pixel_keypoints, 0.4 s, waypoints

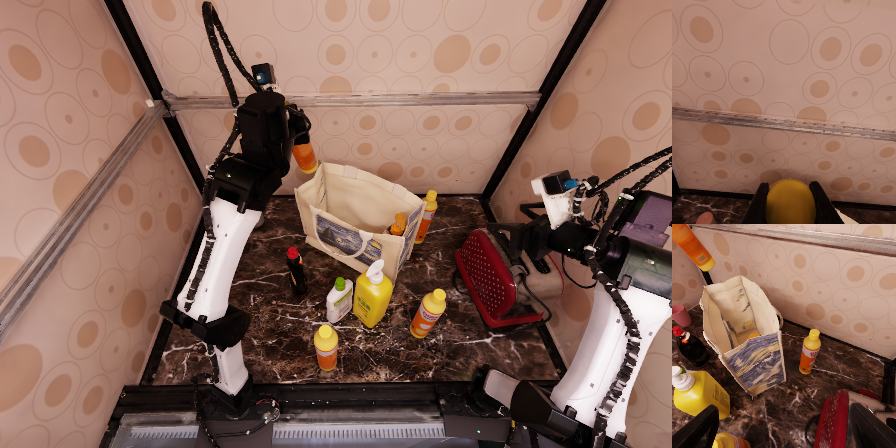R 352 -11 592, -46 -35 82, 86 -39 32, 95. L -105 -236 608, -1 -74 68, 99 -11 -11, 30. Camera 881, 0 -64 -77

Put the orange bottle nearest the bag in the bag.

R740527498654508499692476498 L469400578474360586466364580
